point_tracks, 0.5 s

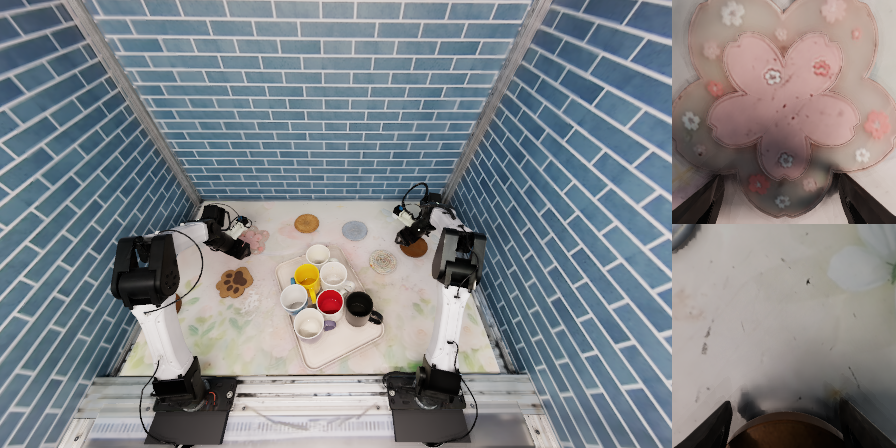R 277 51 979, -34 34 88, 73 -49 48, 74. L -381 102 934, 14 36 92, 91 33 -26, 83. Camera 801, 1 -64 -77
0: (422.1, 226.7, 0.874)
1: (396.1, 242.4, 0.957)
2: (409.6, 230.7, 1.001)
10: (221.7, 240.9, 0.823)
11: (250.0, 254.5, 0.921)
12: (229.0, 245.2, 0.948)

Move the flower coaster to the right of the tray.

0: (440.6, 224.4, 0.773)
1: (408.9, 231.1, 0.877)
2: (430.0, 224.9, 0.900)
10: (221.7, 242.0, 0.824)
11: (249.9, 256.0, 0.921)
12: (229.0, 246.8, 0.948)
